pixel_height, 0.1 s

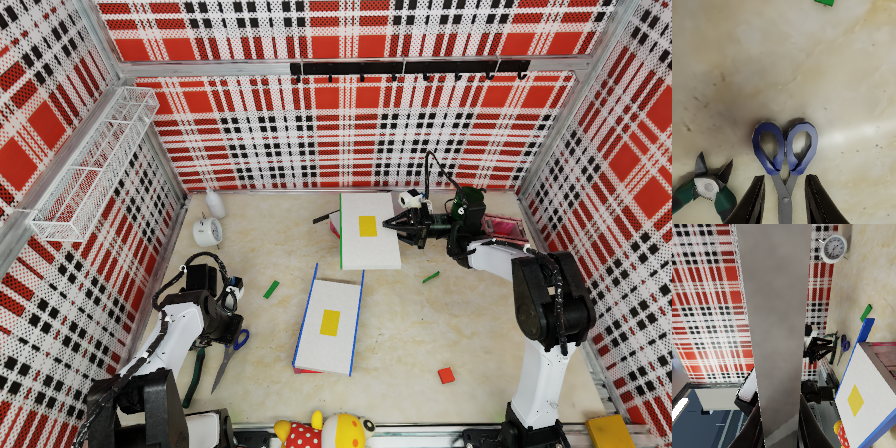R 115 658 530, -100 0 -1, 0 100 -3, 16. L -264 831 349, 6 97 22, 97 0 -25, 27. Camera 890, -1 77 63, 100 1 0

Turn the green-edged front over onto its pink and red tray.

R388227232500500500484 L243322066506494480508
